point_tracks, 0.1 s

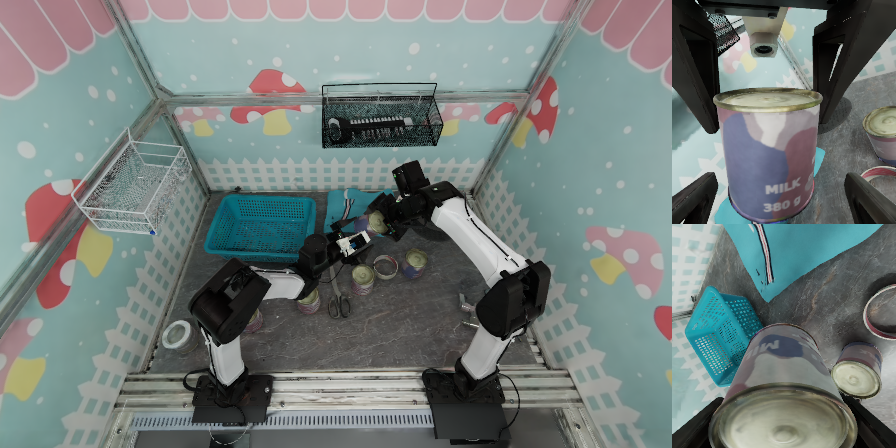R 118 -5 820, -46 24 86, 64 76 13, 74. L 75 29 844, 77 -48 43, 51 86 4, 93. Camera 881, 1 -62 -79
0: (404.2, 210.8, 0.717)
1: (366.6, 209.9, 0.814)
2: (386.7, 234.5, 0.826)
10: (329.8, 254.8, 0.792)
11: (370.6, 249.9, 0.846)
12: (351.4, 217.6, 0.842)

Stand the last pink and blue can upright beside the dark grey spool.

0: (414.1, 210.7, 0.722)
1: (379.9, 215.5, 0.821)
2: (391.6, 228.9, 0.829)
10: (319.0, 261.4, 0.767)
11: (360.2, 253.2, 0.828)
12: (336.7, 222.5, 0.831)
